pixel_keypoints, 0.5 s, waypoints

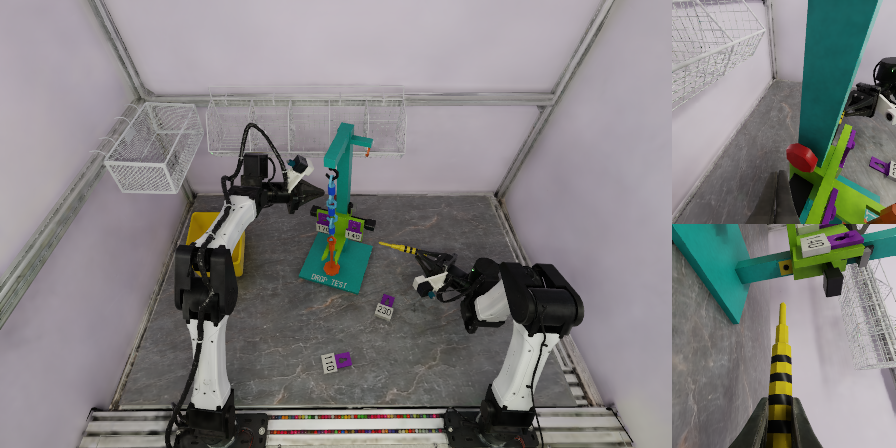R 245 93 934, -72 -49 49, 7 -76 -64, 17. L -47 -86 888, 93 -4 37, 27 77 -58, 0. Camera 877, 1 -63 -77

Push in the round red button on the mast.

R621583500584552495585543505 L439458514483461511481454512
